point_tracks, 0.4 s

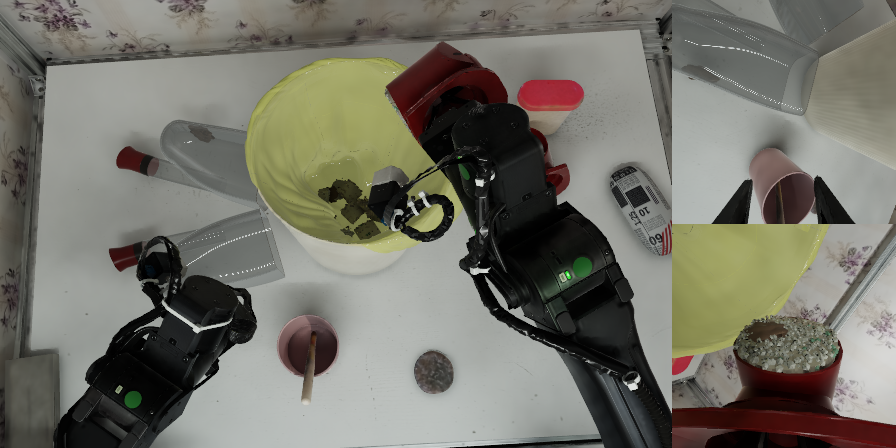R 120 -124 664, -16 -67 72, -58 -53 -62, 19. L -139 109 819, 19 -25 95, 74 -60 -30, 41. Camera 1013, -3 -26 -97
0: (484.3, 178.2, 0.577)
1: (455.7, 121.2, 0.676)
2: (438.6, 97.9, 0.652)
10: (195.4, 345.2, 0.705)
11: (247.6, 292.8, 0.809)
12: (216.1, 318.4, 0.828)

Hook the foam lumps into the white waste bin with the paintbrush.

0: (484.2, 178.4, 0.577)
1: (451.5, 115.8, 0.670)
2: (442.8, 103.9, 0.658)
10: (227.5, 399.9, 0.667)
11: (268.1, 337.5, 0.776)
12: (233.2, 358.4, 0.788)
